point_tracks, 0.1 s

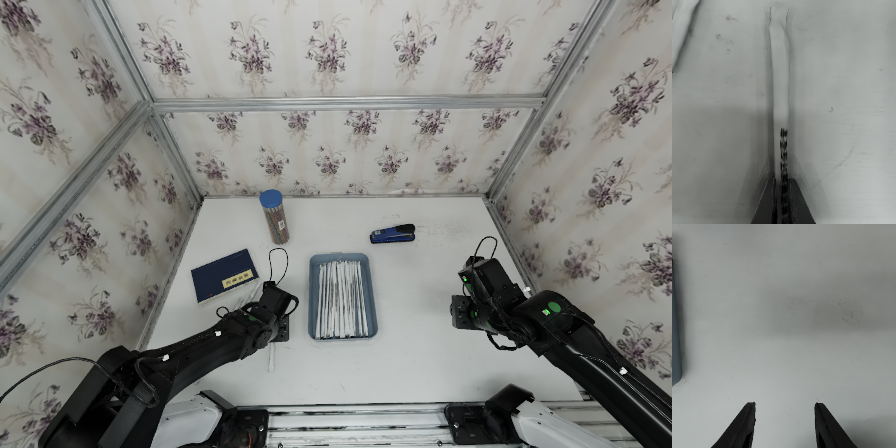R 292 198 649, 3 22 97, 100 5 -5, 40. L -171 281 777, -3 28 96, 100 -4 4, 7. Camera 789, 0 -65 -76
0: (489.2, 315.0, 0.532)
1: (450.2, 309.3, 0.650)
2: (476.7, 311.1, 0.647)
10: (264.3, 329.5, 0.662)
11: (278.5, 326.0, 0.777)
12: (268.7, 326.6, 0.776)

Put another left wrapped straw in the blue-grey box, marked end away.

0: (489.1, 314.9, 0.532)
1: (450.0, 309.3, 0.650)
2: (476.8, 311.1, 0.647)
10: (267.0, 320.2, 0.639)
11: (280.5, 318.5, 0.754)
12: (271.3, 319.1, 0.753)
